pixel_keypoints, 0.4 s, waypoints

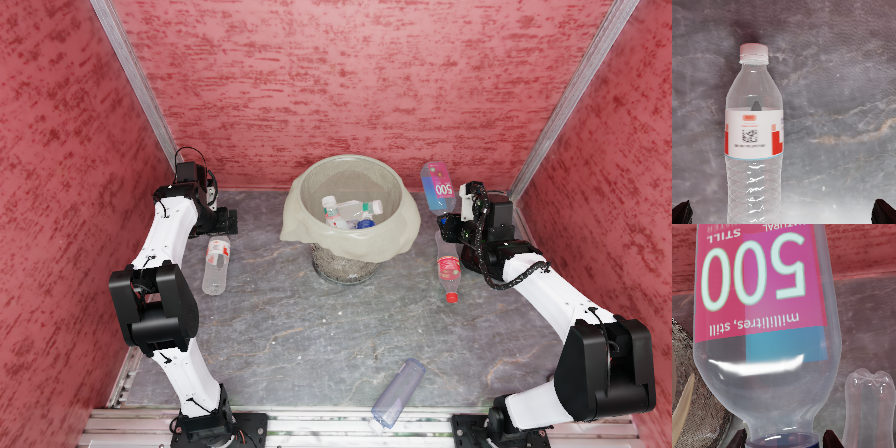R 286 -9 871, -23 -29 93, 96 7 26, 31. L -319 18 902, -4 29 96, 99 -8 7, 89. Camera 880, 0 -63 -78

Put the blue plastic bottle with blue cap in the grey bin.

R639497439606463438612462429 L364500521402520515358526517
